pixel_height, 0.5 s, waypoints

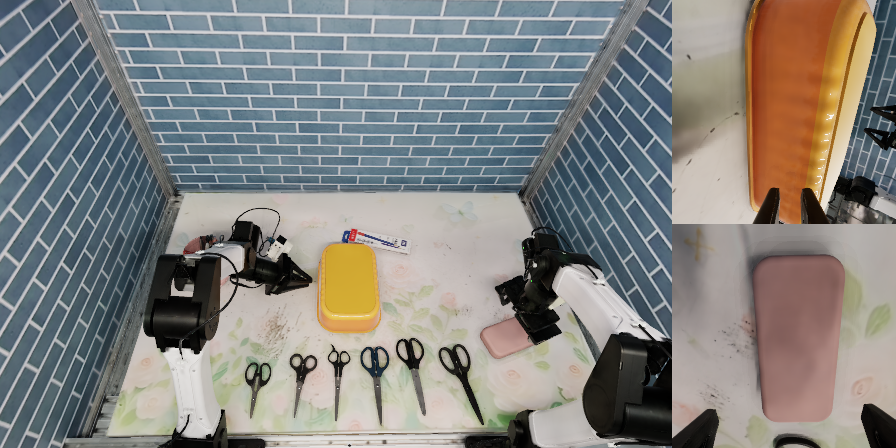R 433 794 382, 10 99 6, 35 2 -94, 88. L -63 824 495, 86 51 6, 50 -86 7, 12. Camera 887, 1 77 64, 100 -2 0

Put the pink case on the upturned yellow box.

R523320091498502493501 L306281062500500500498
